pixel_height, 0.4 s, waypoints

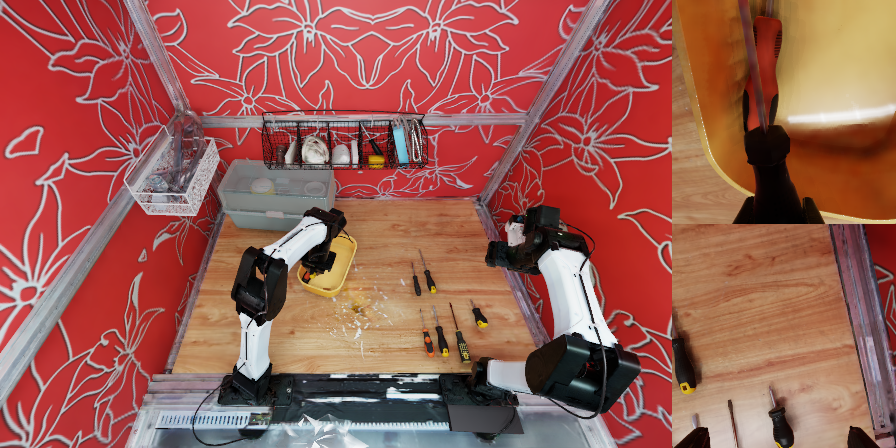R 472 675 416, 11 91 41, 97 -1 -25, 70. L -78 786 452, -20 98 -2, 94 18 -29, 23. Camera 890, -1 77 64, 100 1 0

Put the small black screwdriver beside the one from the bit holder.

R502261214500500500499 L314269110502500500477
